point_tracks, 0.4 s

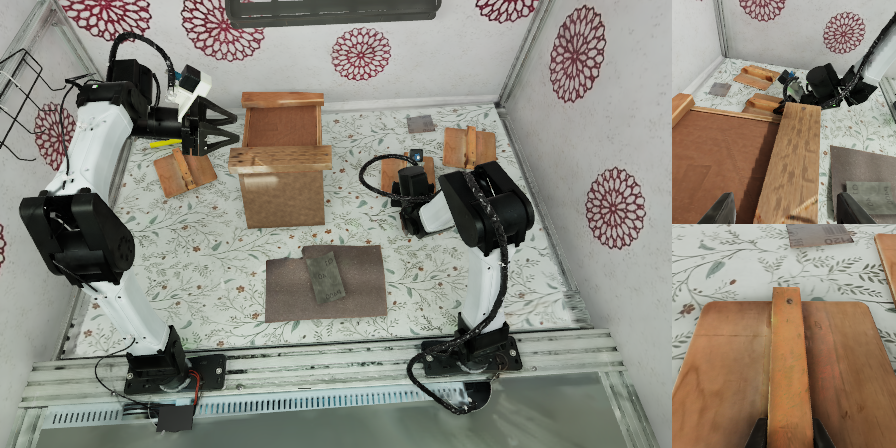R 195 -108 1051, 7 -45 89, 100 5 -6, 19. L -205 -186 768, 94 0 34, 21 79 -58, 55. Camera 861, -2 -53 -85
0: (413.6, 201.4, 0.945)
1: (401.7, 183.1, 1.053)
2: (416.6, 183.8, 1.050)
10: (163.4, 122.8, 0.727)
11: (231.6, 141.0, 0.746)
12: (229.6, 116.1, 0.790)

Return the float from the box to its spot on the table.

0: (413.6, 201.1, 0.944)
1: (405.5, 182.7, 1.051)
2: (413.0, 183.1, 1.050)
10: (163.4, 122.8, 0.727)
11: (231.6, 141.1, 0.746)
12: (229.6, 116.1, 0.790)
